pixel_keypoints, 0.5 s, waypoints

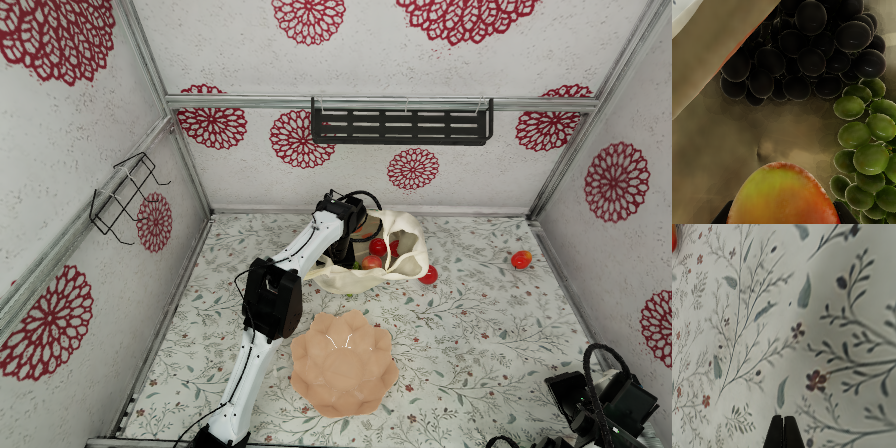R 486 347 714, 22 1 98, 40 91 -10, 0. L -13 124 914, -11 58 80, 99 -3 16, 50. Camera 818, -1 -70 -71

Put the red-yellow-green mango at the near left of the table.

R749781500717727500723744500 L514517368513538399502540406
